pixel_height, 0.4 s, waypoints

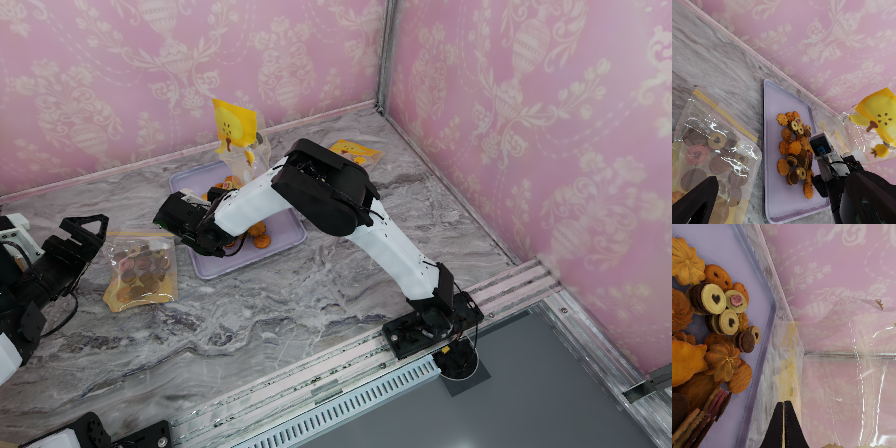R -235 607 579, 7 28 96, 20 -94 26, 3. L -441 521 386, 4 35 93, 65 -72 25, 95. Camera 712, 0 78 63, 100 1 0

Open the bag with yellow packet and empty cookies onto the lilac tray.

R219191125480482460497 L091240190500500500500
